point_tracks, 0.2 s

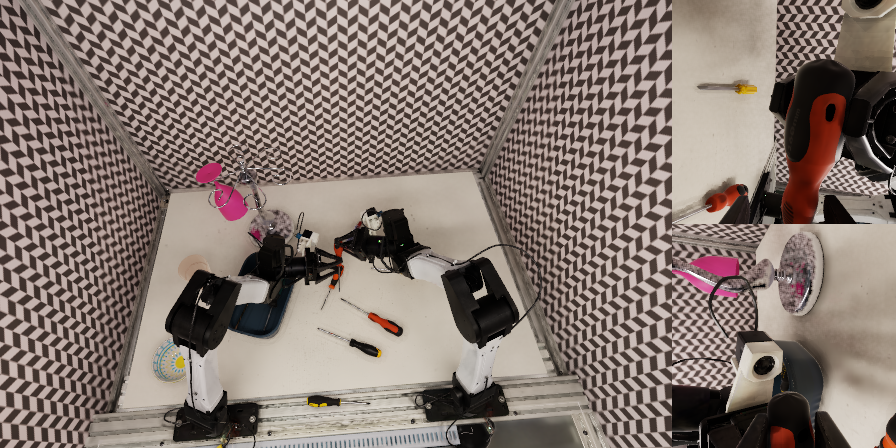R 15 57 1000, -88 -2 48, 41 49 77, 25. L 2 113 977, 98 -4 18, 12 -59 -80, 43. Camera 993, -3 -55 -84
0: (381.2, 246.4, 0.942)
1: (338.0, 240.6, 0.982)
2: (344.3, 247.7, 1.017)
10: (293.1, 267.8, 0.955)
11: (338.4, 259.2, 0.952)
12: (335.5, 270.6, 1.001)

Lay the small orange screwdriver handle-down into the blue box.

0: (381.2, 246.5, 0.942)
1: (339.7, 242.7, 0.992)
2: (342.5, 245.9, 1.007)
10: (294.0, 264.8, 0.954)
11: (339.1, 255.0, 0.952)
12: (336.3, 266.4, 1.002)
